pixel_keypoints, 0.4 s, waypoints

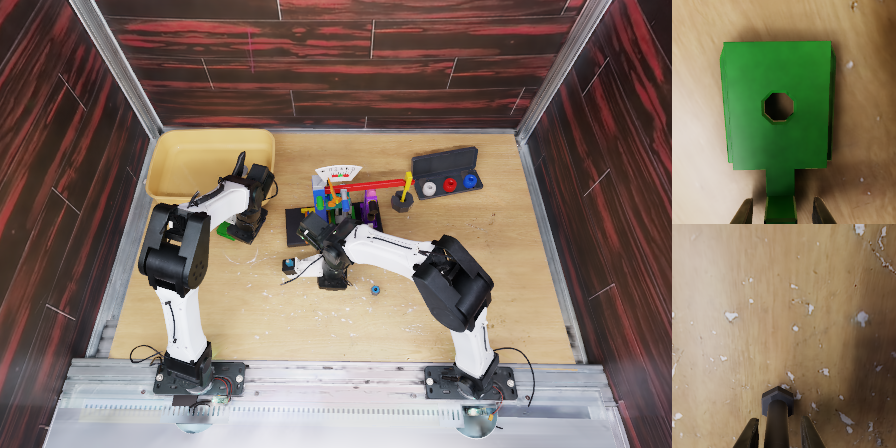R -22 141 1003, -18 48 86, 0 -87 48, 24. L -241 26 1091, -22 39 90, 39 -80 44, 33. Camera 981, -1 -49 -87

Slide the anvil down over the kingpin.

R500556500491595502491574498 L413488500413510493410518507
